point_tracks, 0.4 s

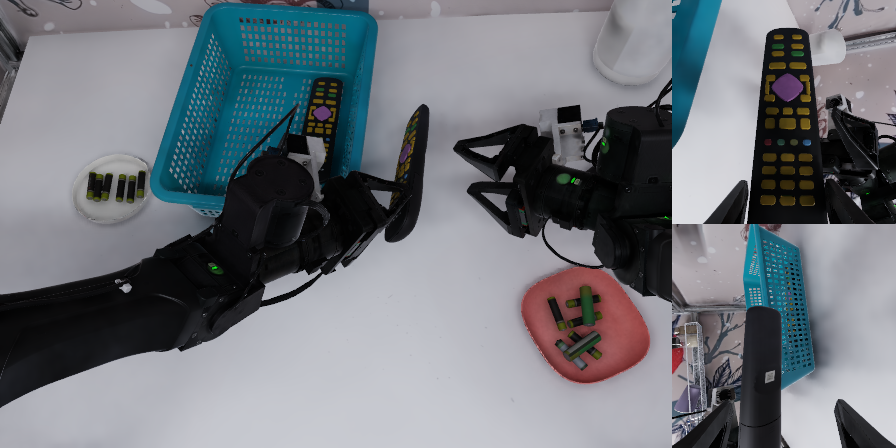R 162 -63 692, -74 -29 60, 36 58 73, 72. L 59 -20 657, 77 -29 57, 39 -50 -77, 51. Camera 724, -3 -47 -88
0: (573.1, 197.3, 0.619)
1: (464.9, 144.1, 0.658)
2: (480.0, 194.6, 0.725)
10: (302.7, 238.3, 0.588)
11: (403.5, 188.9, 0.630)
12: (374.2, 222.2, 0.685)

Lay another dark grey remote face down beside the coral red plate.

0: (587.0, 188.8, 0.595)
1: (480.2, 125.4, 0.582)
2: (465.8, 177.2, 0.662)
10: (251.9, 281.6, 0.560)
11: (366.6, 231.1, 0.572)
12: (364.9, 245.8, 0.598)
